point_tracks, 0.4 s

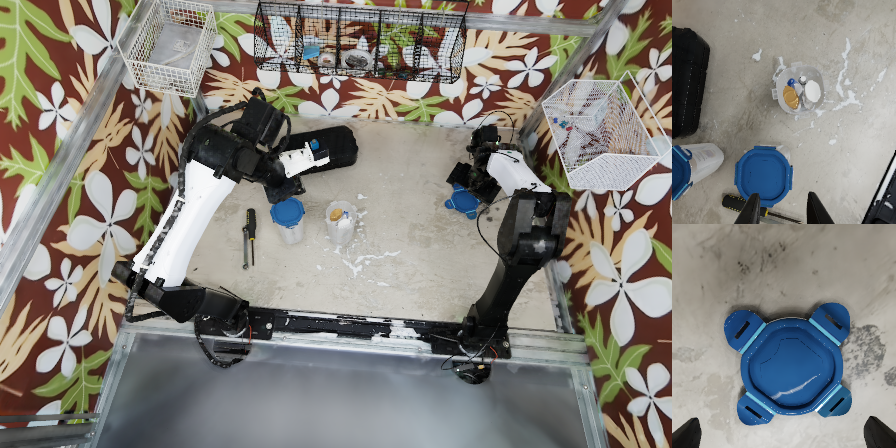R 395 -97 1043, 12 26 96, 82 52 -24, 93. L -81 -83 751, 43 16 89, 36 87 -33, 26. Camera 944, 2 -47 -88
0: (479.2, 175.7, 0.928)
1: (451.3, 182.1, 1.057)
2: (485.7, 201.0, 1.029)
10: (264.1, 168.9, 0.645)
11: (302.0, 194.6, 0.744)
12: (295.0, 176.6, 0.759)

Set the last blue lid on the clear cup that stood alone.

0: (478.9, 174.9, 0.935)
1: (452.7, 180.7, 1.065)
2: (486.9, 200.4, 1.034)
10: (264.0, 168.9, 0.645)
11: (301.9, 194.5, 0.744)
12: (295.0, 176.6, 0.759)
